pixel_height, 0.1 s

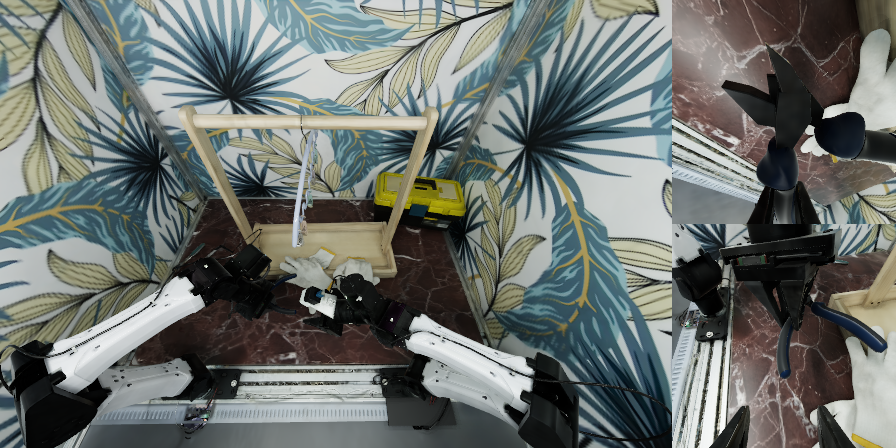R -58 616 186, -85 51 14, 17 1 99, 46. L -175 649 214, 31 95 6, 48 -21 85, 14. Camera 796, 1 78 62, 100 -2 0

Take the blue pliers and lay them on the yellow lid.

R310312180500500500499 L271305147500500500486
